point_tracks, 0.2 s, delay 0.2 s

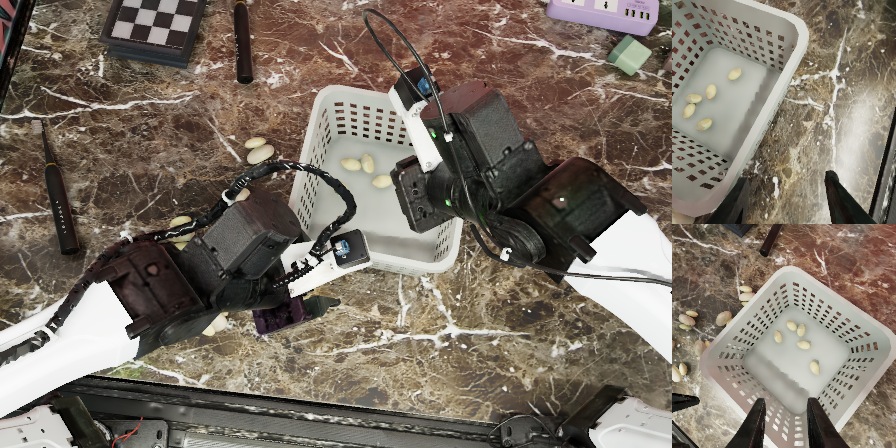R 81 -56 726, -36 -20 91, 88 -41 25, 29. L -19 63 763, 57 5 82, 27 93 -24, 52. Camera 883, -1 -33 -94
0: (470.8, 189.4, 0.616)
1: (391.7, 181.7, 0.720)
2: (429.7, 164.1, 0.732)
10: (247.3, 281.4, 0.664)
11: (327.5, 309.5, 0.754)
12: (311.1, 248.9, 0.771)

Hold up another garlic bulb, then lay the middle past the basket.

0: (470.9, 189.4, 0.616)
1: (391.7, 181.5, 0.720)
2: (429.8, 163.9, 0.732)
10: (192.6, 255.4, 0.671)
11: (274.2, 301.6, 0.755)
12: (270.4, 239.6, 0.775)
